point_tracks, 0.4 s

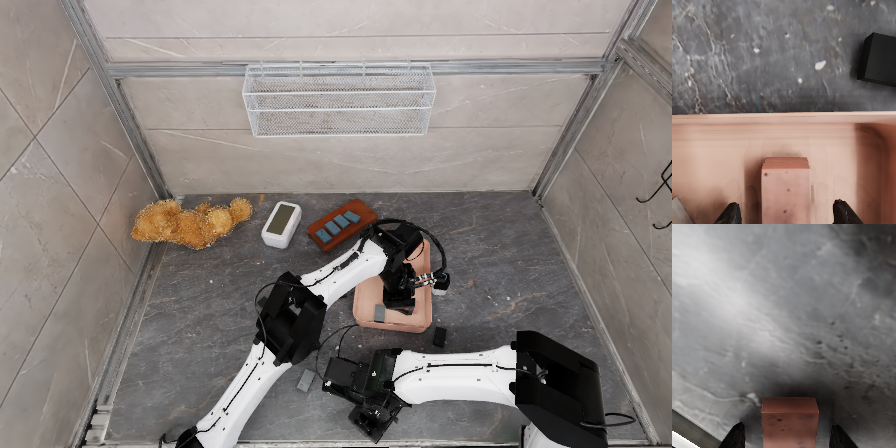R 78 399 800, 0 65 76, 65 -58 50, 43. L 174 190 956, 39 65 65, -14 74 -66, 44. Camera 885, -1 -65 -76
0: (379.2, 401.4, 0.709)
1: (365.0, 432.7, 0.784)
2: (383.5, 407.2, 0.815)
10: (392.9, 274.2, 0.877)
11: (407.3, 313.8, 0.935)
12: (407.7, 290.8, 0.977)

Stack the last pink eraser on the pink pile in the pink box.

0: (379.2, 401.4, 0.709)
1: (364.9, 432.9, 0.784)
2: (383.6, 407.1, 0.815)
10: (392.7, 262.0, 0.838)
11: (409.4, 302.3, 0.898)
12: (409.7, 278.4, 0.938)
